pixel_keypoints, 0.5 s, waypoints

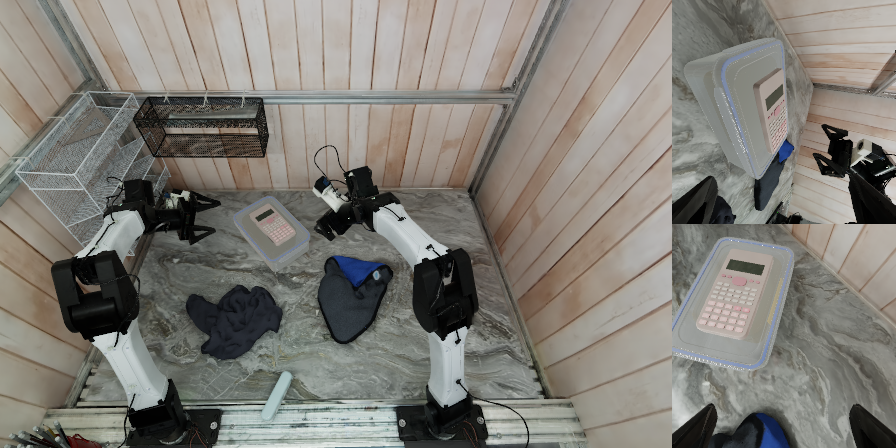R -21 -17 940, -56 11 82, 61 -61 50, 92. L -344 -20 931, 78 -8 62, 36 -75 -56, 96. Camera 890, 0 -63 -78

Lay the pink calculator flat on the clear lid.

R524478484483508478509469486 L331494500381463497375514502
